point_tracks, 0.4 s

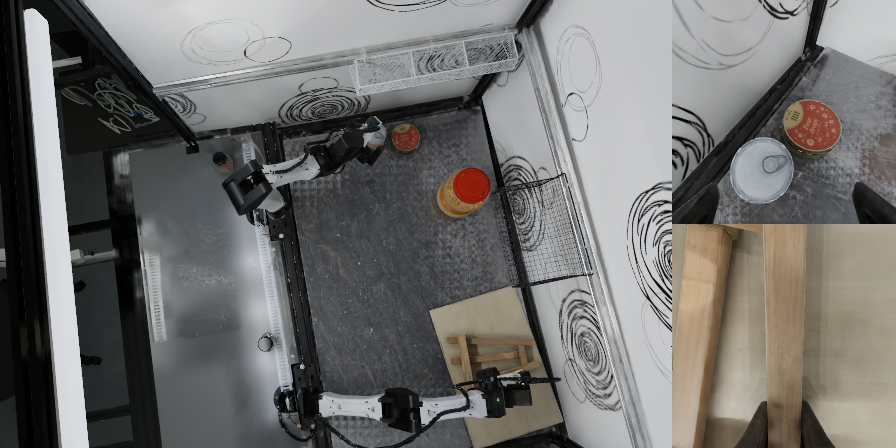R 487 488 1450, 29 6 96, 31 94 -15, 18. L 117 -274 1457, 65 -45 61, 67 72 -19, 91. Camera 1537, 0 -16 -99
0: (492.1, 390.0, 1.335)
1: (488.6, 373.1, 1.453)
2: (492.9, 385.2, 1.447)
10: (349.0, 150.6, 1.383)
11: (385.0, 149.4, 1.446)
12: (361.0, 125.5, 1.467)

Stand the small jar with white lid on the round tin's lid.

0: (491.6, 390.4, 1.337)
1: (488.9, 376.4, 1.454)
2: (491.2, 382.9, 1.451)
10: (345.3, 153.4, 1.422)
11: (376.4, 153.2, 1.503)
12: (352.1, 130.6, 1.516)
